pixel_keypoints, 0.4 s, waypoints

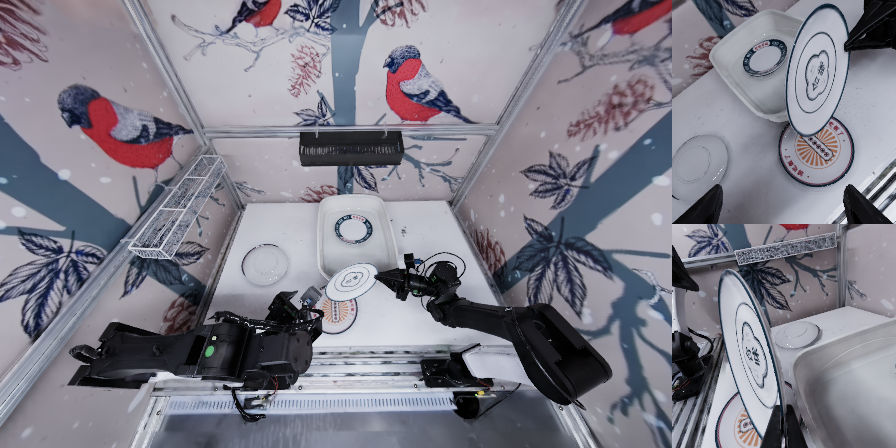R 137 168 657, -97 -16 17, 23 -60 76, 4. L -75 209 522, 36 -18 91, 76 63 -17, 83. Camera 794, -1 -64 -77

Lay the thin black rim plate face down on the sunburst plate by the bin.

R574586504536586486536580472 L463670550507639523474597527
